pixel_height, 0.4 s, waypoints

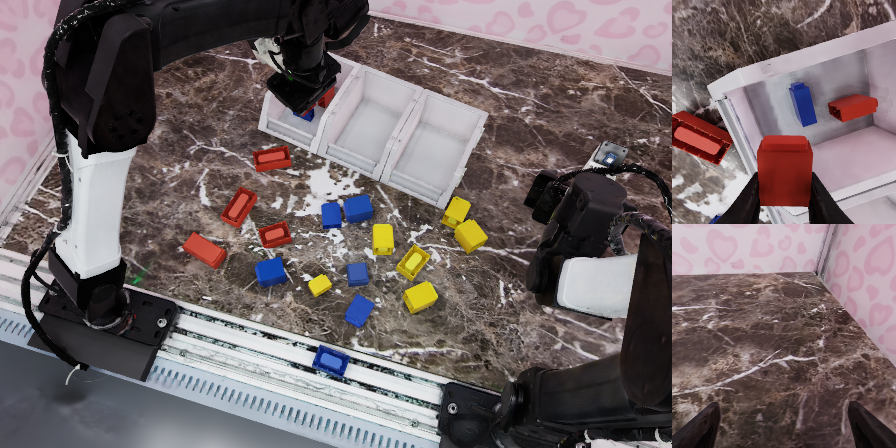R 390 630 366, 52 40 75, 84 -11 -53, 91. L -48 618 524, -4 98 20, 69 -12 71, 31. Camera 714, 0 90 43, 100 -1 0

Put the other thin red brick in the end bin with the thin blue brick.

R583189084 L313082095501473495469
